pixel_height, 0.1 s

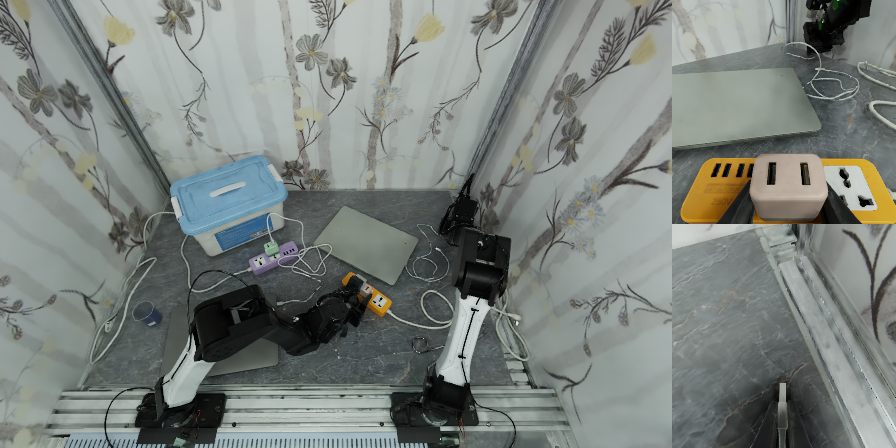R 416 871 690, 25 72 65, 93 -1 -36, 6. L 78 836 419, 62 28 73, 76 0 -65, 41. Camera 887, 0 78 63, 100 0 0

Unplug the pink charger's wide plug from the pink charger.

R453226019504500499494 L362293051500500500459
